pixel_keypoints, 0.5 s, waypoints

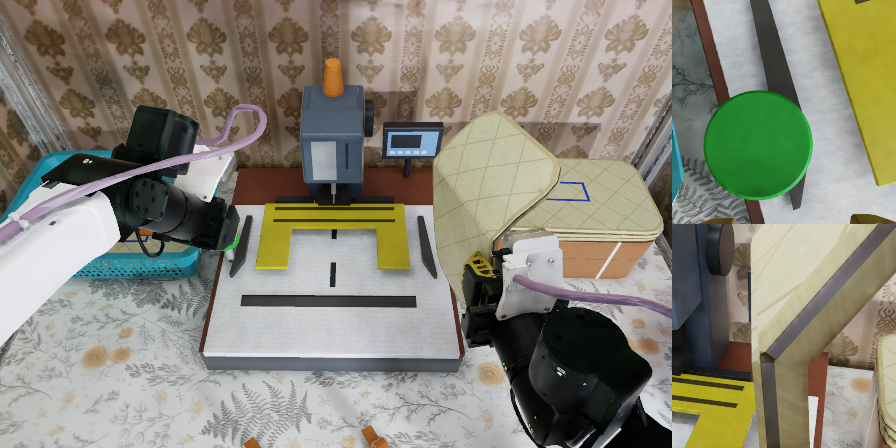R 165 41 536, -13 -67 73, 99 -15 3, 8. L -171 4 686, 17 15 97, 96 21 -20, 26. Camera 704, -2 -66 -75

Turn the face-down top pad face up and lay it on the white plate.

R616739493583604513596589495 L353437577393492558381487552
